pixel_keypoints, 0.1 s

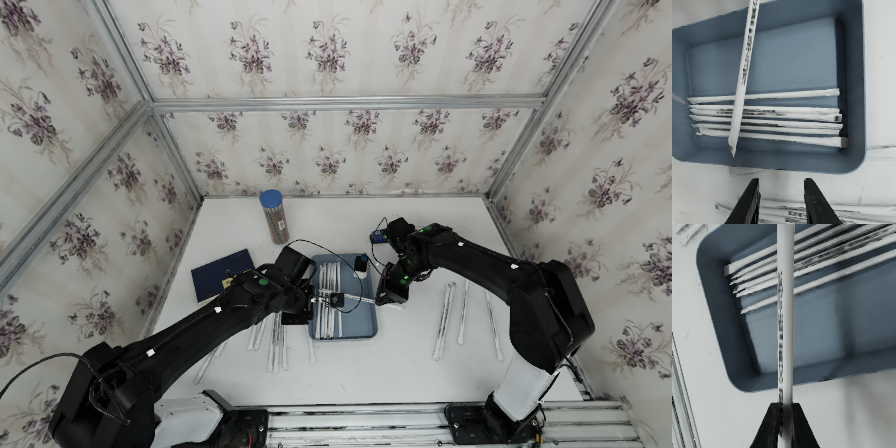R 114 200 745, -43 71 56, 25 -50 83, 7. L -61 206 717, 36 38 85, -1 92 -40, 30. Camera 789, 0 -65 -76

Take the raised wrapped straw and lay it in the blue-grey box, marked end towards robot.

R561568490536621478536613471 L453609493480637491481601492
